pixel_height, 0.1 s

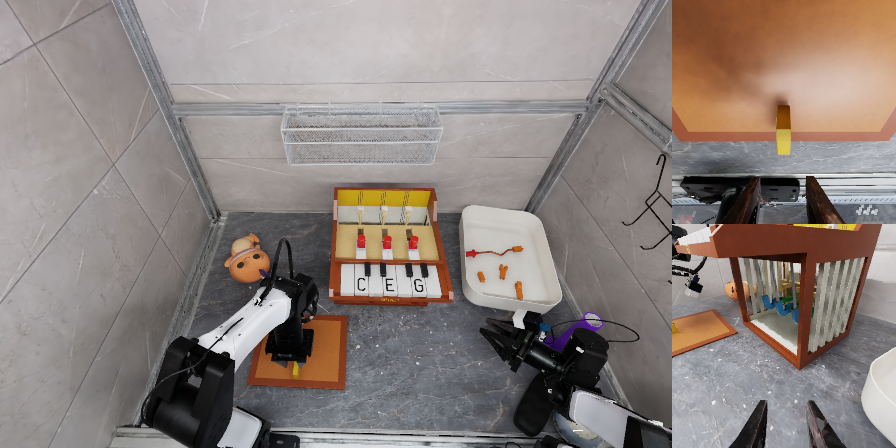R 345 744 343, -73 15 67, 68 2 74, 29. L -122 796 285, -1 98 -22, 100 0 -6, 33. Camera 877, -2 73 68, 100 2 0

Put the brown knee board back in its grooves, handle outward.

R489328132500500500501 L295365052500500500501
